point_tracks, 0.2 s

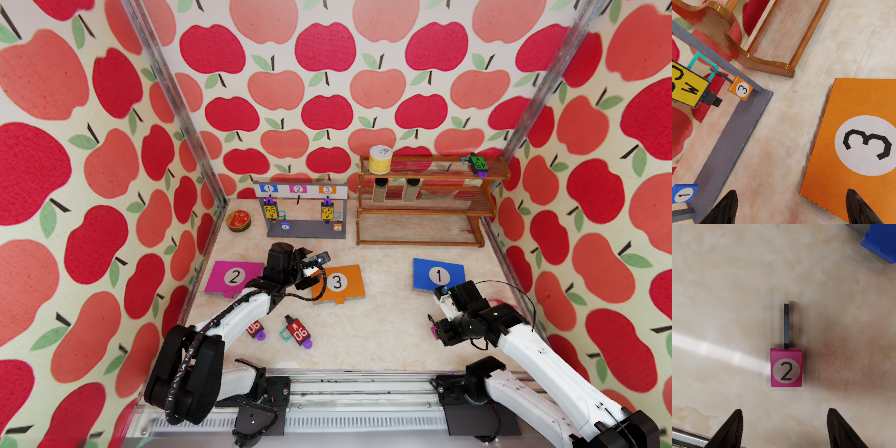R 325 313 808, -9 43 90, 94 -25 21, 56. L -70 125 874, 50 -15 86, 44 89 -10, 69. Camera 889, 0 -64 -77
0: (467.6, 326.3, 0.700)
1: (435.4, 334.7, 0.799)
2: (457.4, 326.1, 0.816)
10: (289.9, 274.7, 0.772)
11: (320.1, 275.9, 0.870)
12: (308.0, 250.5, 0.879)

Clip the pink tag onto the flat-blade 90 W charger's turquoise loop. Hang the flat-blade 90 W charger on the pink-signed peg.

0: (467.7, 326.2, 0.700)
1: (435.4, 334.6, 0.800)
2: (457.5, 326.1, 0.816)
10: (286.5, 278.0, 0.756)
11: (315.2, 287.0, 0.851)
12: (309.7, 258.4, 0.865)
